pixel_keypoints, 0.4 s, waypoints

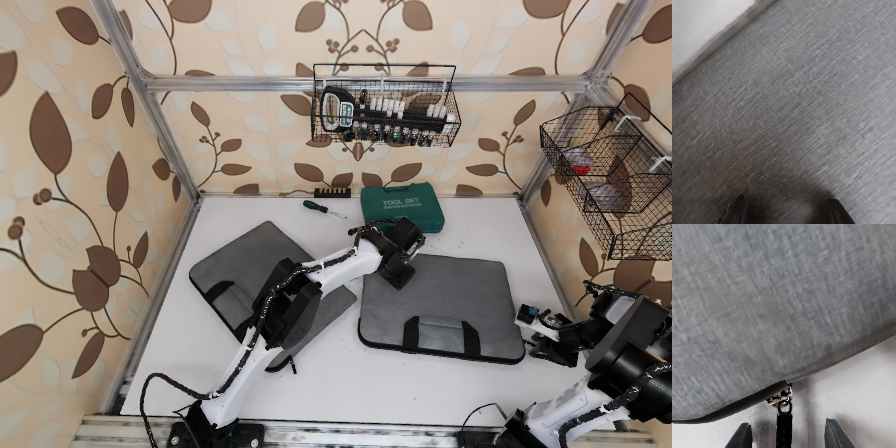R 489 297 827, -29 47 83, 53 -65 55, 39. L 171 143 931, 34 38 86, 67 54 -50, 41. Camera 853, -2 -64 -76

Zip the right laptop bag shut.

R757658418703686434710649436 L551564500565594502551576497
